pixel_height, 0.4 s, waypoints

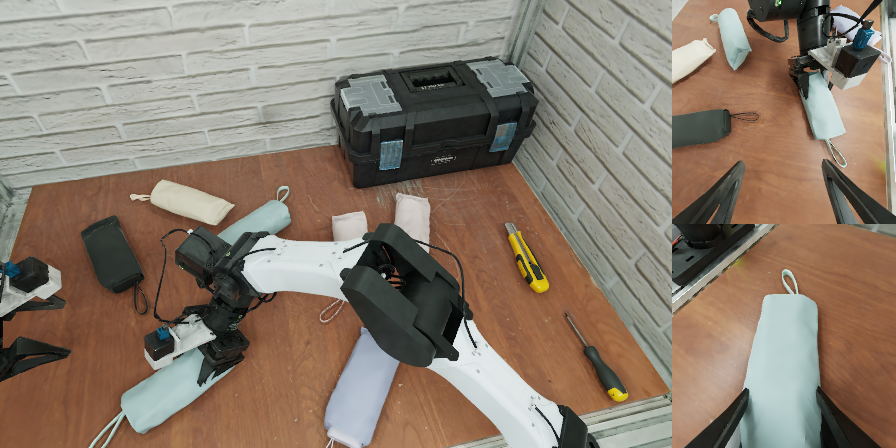R -226 679 250, -50 71 -50, -69 2 72, 56. L -393 559 262, 58 77 28, 44 -1 -90, 81. Camera 701, 0 78 63, 100 0 0

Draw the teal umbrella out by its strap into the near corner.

R189355067501500499459 L065332141500500500499
